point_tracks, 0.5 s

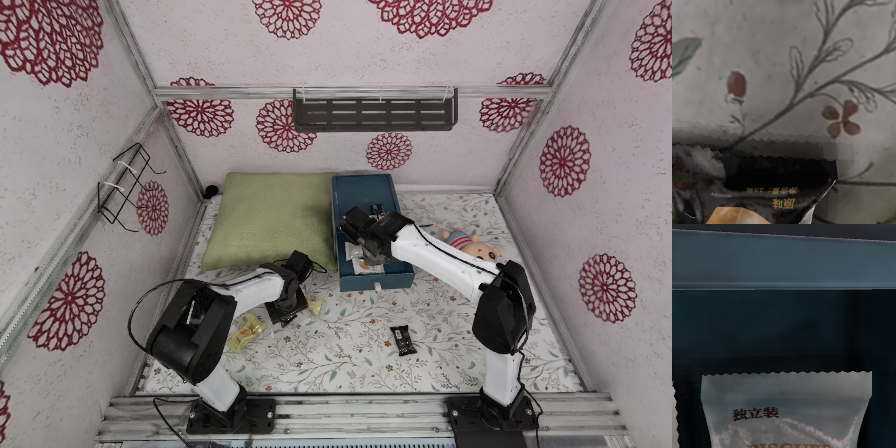R 140 74 855, 28 13 95, 95 -19 -25, 42. L -139 250 910, -6 50 86, 88 -38 28, 56. Camera 885, -1 -64 -77
0: (381.1, 249.0, 0.741)
1: (376.3, 253.2, 0.863)
2: (398.9, 249.4, 0.847)
10: (284.7, 298.1, 0.806)
11: (300.0, 304.5, 0.921)
12: (275.5, 316.5, 0.899)

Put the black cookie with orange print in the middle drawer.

0: (382.0, 247.0, 0.731)
1: (372.9, 251.2, 0.855)
2: (400.4, 247.2, 0.839)
10: (283.2, 301.0, 0.814)
11: (296.9, 308.8, 0.926)
12: (274.8, 319.6, 0.905)
